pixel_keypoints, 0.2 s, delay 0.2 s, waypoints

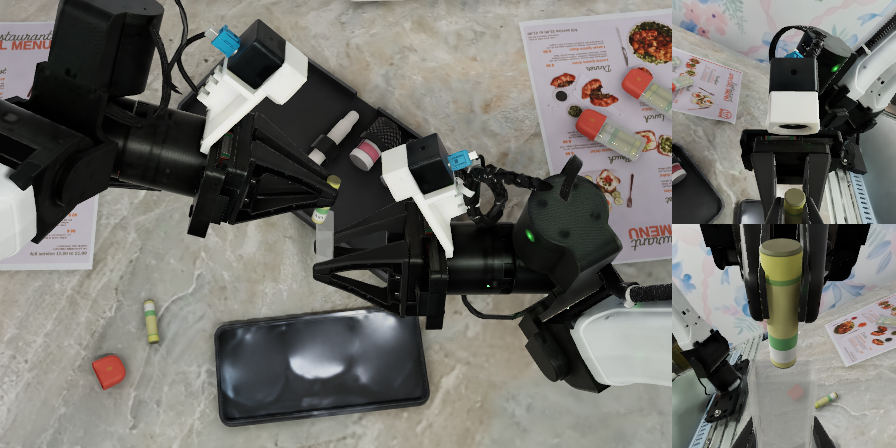R -4 28 712, -100 1 1, 0 -67 74, 25. L -13 -27 662, 95 24 21, 0 67 -74, 9. Camera 850, 0 -36 -93

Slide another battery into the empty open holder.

R647555500500566513500540487 L348409519499482527499457517
